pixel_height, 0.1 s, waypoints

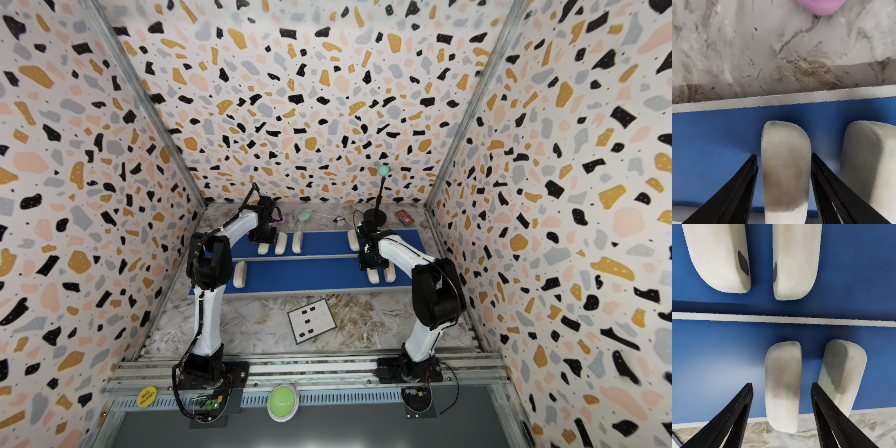R 166 800 488, 8 97 24, 99 -11 10, 59. L -283 825 615, -13 97 23, 99 14 -3, 52. Camera 873, 2 75 66, 100 -3 0

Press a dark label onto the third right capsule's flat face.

R371265053503502498501 L263234098502499500501
